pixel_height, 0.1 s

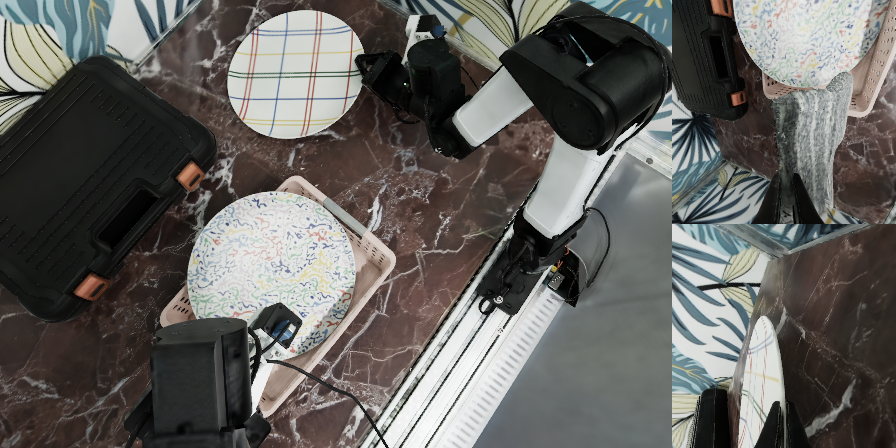R 42 704 487, -61 36 71, 54 84 3, 4. L -141 490 -31, -34 90 26, 71 43 -56, 10. Camera 755, 0 96 27, 100 1 0

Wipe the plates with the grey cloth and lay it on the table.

R363062051500501499496 L195390266500500500490
